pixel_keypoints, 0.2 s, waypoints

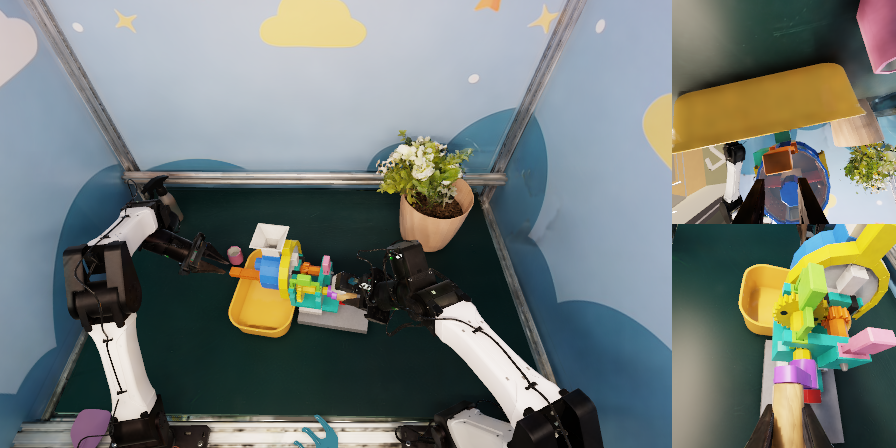R 30 161 788, -73 17 67, 15 -90 40, 21. L -296 109 926, 82 42 40, 23 -86 45, 25. Camera 898, 0 -63 -77

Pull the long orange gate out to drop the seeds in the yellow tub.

R558606500513616505514603495 L339537498388554496381575508
